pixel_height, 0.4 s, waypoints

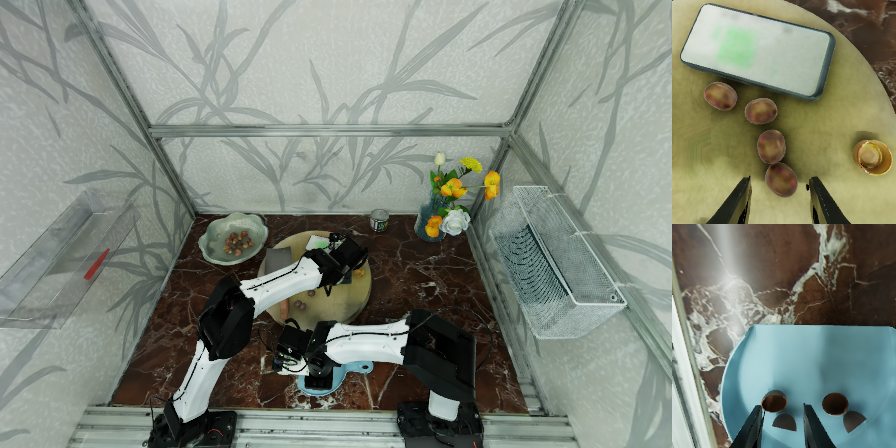R -66 847 217, -12 99 0, 4 0 100, 31. L -22 792 504, -1 82 57, 100 2 -1, 41. Camera 888, -2 75 67, 100 2 0

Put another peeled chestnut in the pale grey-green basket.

R318375041500500500499 L334277065499501500499
